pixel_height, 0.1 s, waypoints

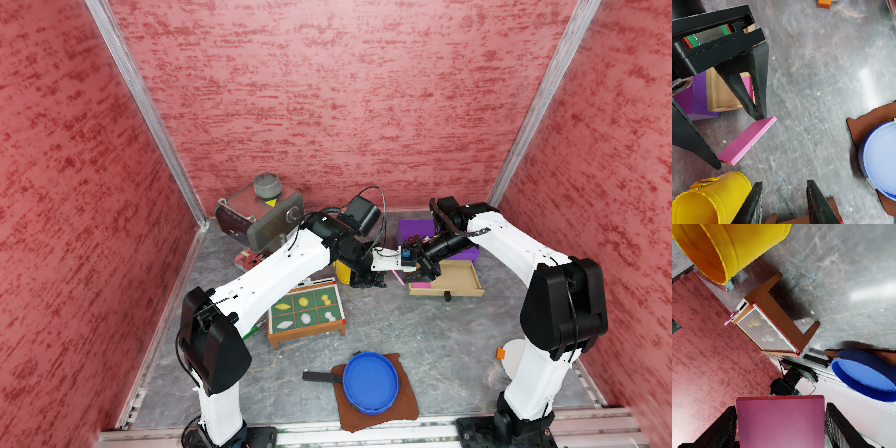R 154 614 436, -76 64 -12, 60 62 -50, 55. L 101 574 385, 56 82 10, -14 21 -97, 27. Camera 803, -1 71 70, 100 2 0

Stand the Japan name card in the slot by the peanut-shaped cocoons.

R394279188470516489490 L377282232534539522501
